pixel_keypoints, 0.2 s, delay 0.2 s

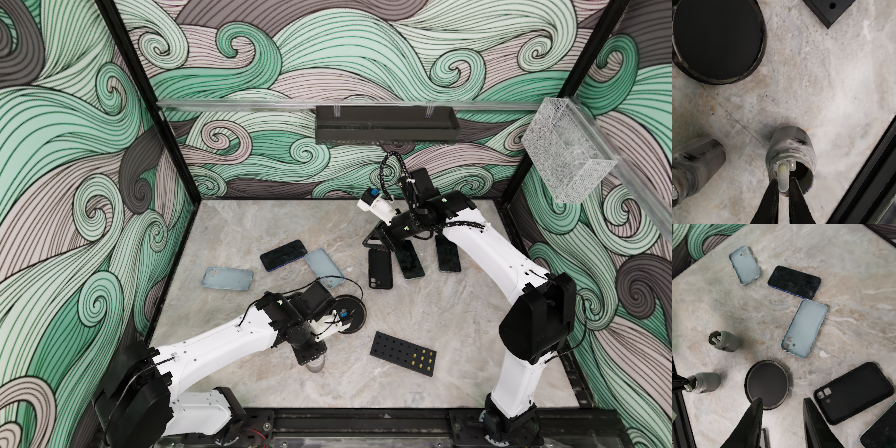R 85 39 835, -66 33 68, 50 -48 72, 30. L -52 293 807, 21 53 82, 43 71 -56, 10. Camera 908, 0 -64 -77

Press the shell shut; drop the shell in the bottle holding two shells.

R572501504529532503538517503 L462667503475696502471684497
